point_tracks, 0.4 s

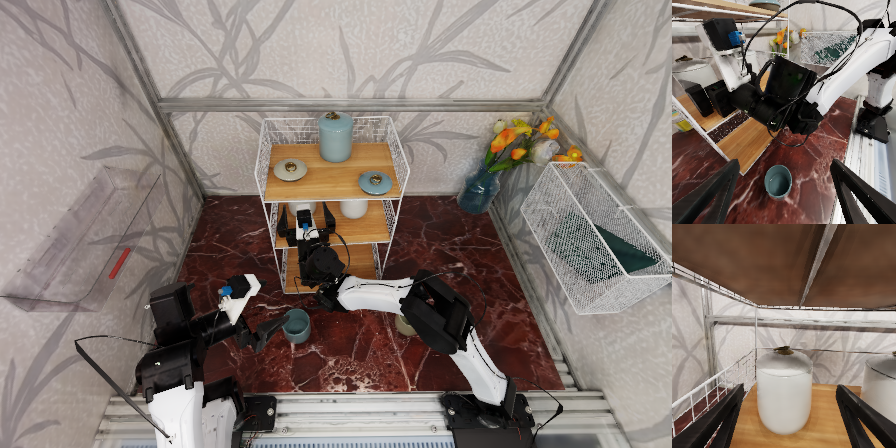R -80 -41 778, -15 -91 38, 99 -13 8, 94. L -134 162 637, 78 -26 58, 59 63 -51, 94. Camera 880, 1 -63 -77
0: (310.0, 252.9, 0.733)
1: (281.8, 210.7, 0.774)
2: (326.8, 205.1, 0.783)
10: (212.7, 328.2, 0.568)
11: (284.9, 324.0, 0.608)
12: (258.5, 282.0, 0.666)

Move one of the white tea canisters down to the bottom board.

0: (311.4, 251.2, 0.727)
1: (282.7, 208.3, 0.766)
2: (328.5, 203.1, 0.777)
10: (212.7, 328.2, 0.568)
11: (284.9, 324.2, 0.608)
12: (258.4, 281.9, 0.667)
